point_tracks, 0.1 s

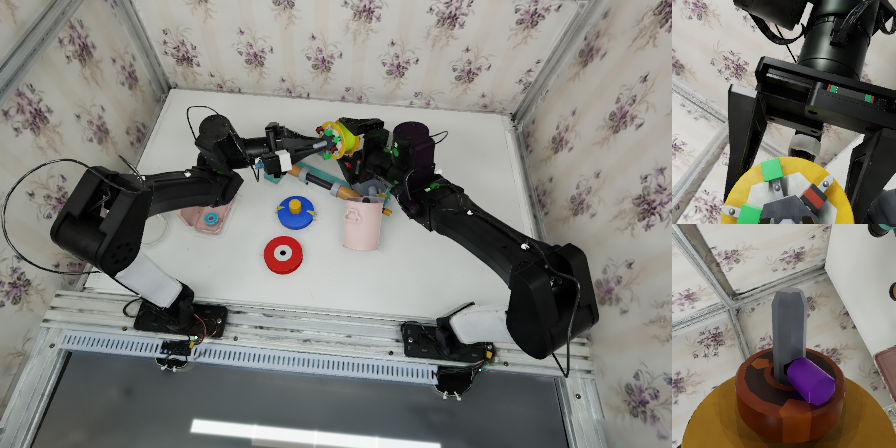R 14 -176 750, -69 -52 51, -12 77 62, 74. L -41 -158 723, 99 -9 -5, 11 89 44, 10. Camera 839, 2 -50 -87
0: (386.6, 164.7, 0.689)
1: (345.9, 118.2, 0.720)
2: (339.9, 159.8, 0.779)
10: (257.0, 151.3, 0.729)
11: (316.6, 152.5, 0.729)
12: (314.6, 137.9, 0.716)

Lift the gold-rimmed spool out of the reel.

0: (386.7, 165.2, 0.689)
1: (345.7, 119.4, 0.721)
2: (340.1, 160.1, 0.779)
10: (257.0, 151.3, 0.729)
11: (316.2, 150.2, 0.727)
12: (315.0, 140.3, 0.718)
